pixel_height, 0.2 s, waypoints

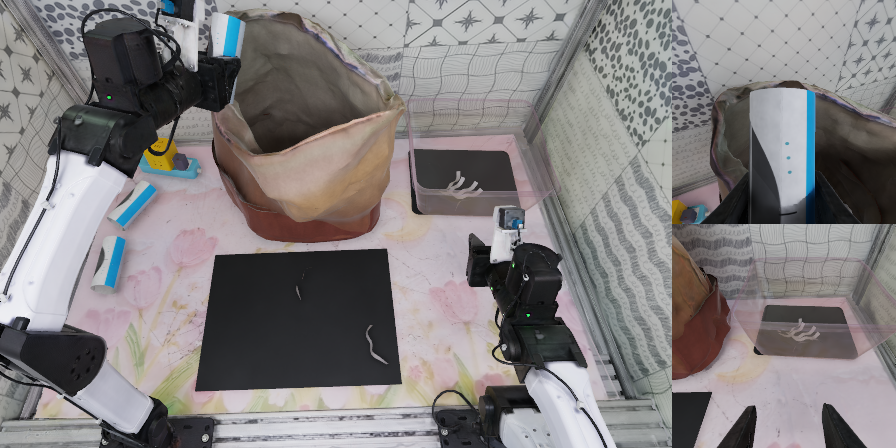R 256 654 384, -1 38 92, 100 -1 1, 43. L -189 396 556, 35 27 90, 93 -1 -36, 41. Camera 850, -2 84 54, 100 3 0

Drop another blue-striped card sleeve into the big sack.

R483245183496498500501 L259054457511505498499
